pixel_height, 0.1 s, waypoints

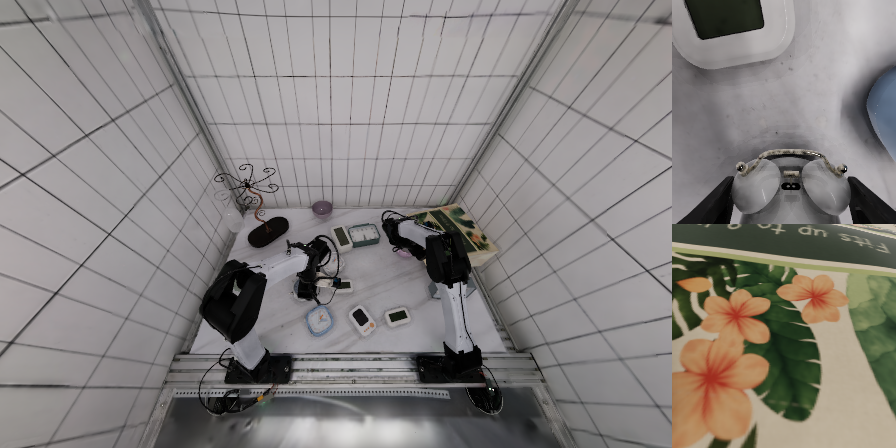R 401 737 496, 86 49 12, 24 -19 -95, 93. L -99 757 309, -2 100 -3, -7 -3 -100, 76. Camera 800, 0 76 65, 100 0 0

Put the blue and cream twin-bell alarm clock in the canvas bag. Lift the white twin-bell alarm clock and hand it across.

R418247074501494507500 L310283096503500498459
